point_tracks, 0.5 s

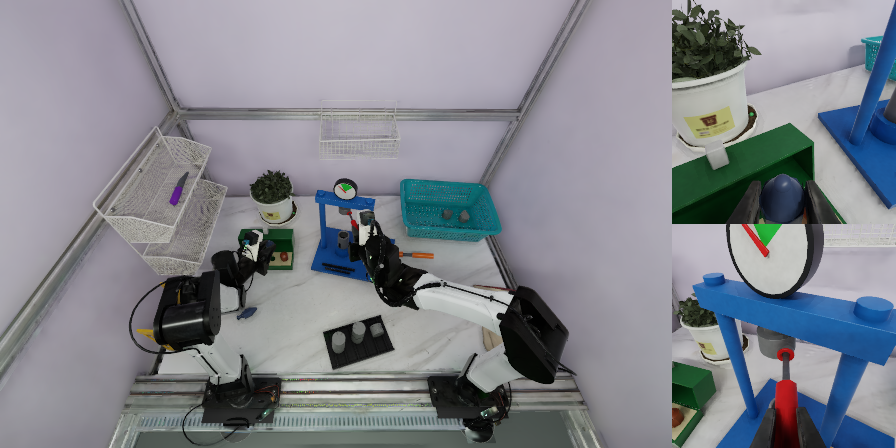R 60 16 796, -29 -60 75, 96 -22 20, 14. L -221 71 909, 47 -56 68, 87 39 -28, 28. Camera 869, 0 -63 -77
0: (373.0, 258.1, 0.707)
1: (351.2, 230.8, 0.793)
2: (362.3, 228.1, 0.800)
10: (243.8, 270.0, 0.828)
11: (275.0, 248.5, 0.902)
12: (263.4, 242.5, 0.916)

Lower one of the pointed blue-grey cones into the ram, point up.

0: (373.0, 258.2, 0.707)
1: (353.5, 230.2, 0.794)
2: (360.0, 228.7, 0.798)
10: (262.9, 258.8, 0.762)
11: (294.0, 234.6, 0.832)
12: (284.1, 229.5, 0.843)
